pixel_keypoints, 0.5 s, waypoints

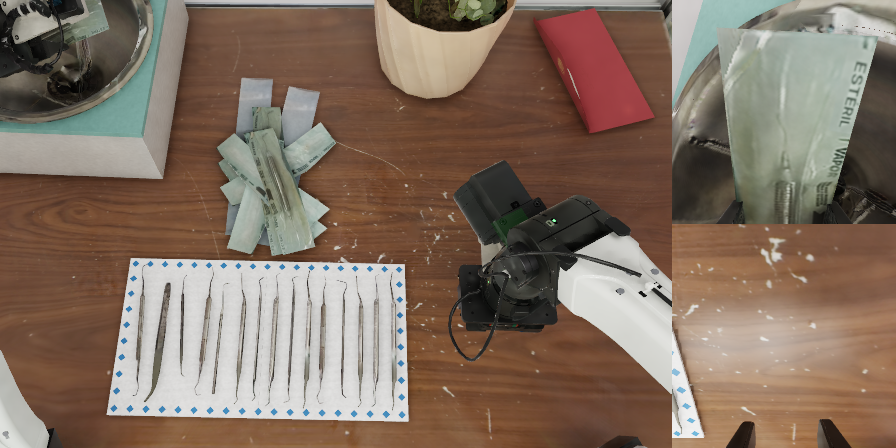R 186 111 784, -2 40 91, 100 3 1, 35. L -376 -256 859, 35 -25 90, 29 95 15, 43. Camera 850, 1 -40 -92

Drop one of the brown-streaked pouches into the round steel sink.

R679590500628636500677638500 L129201496204206488197184495
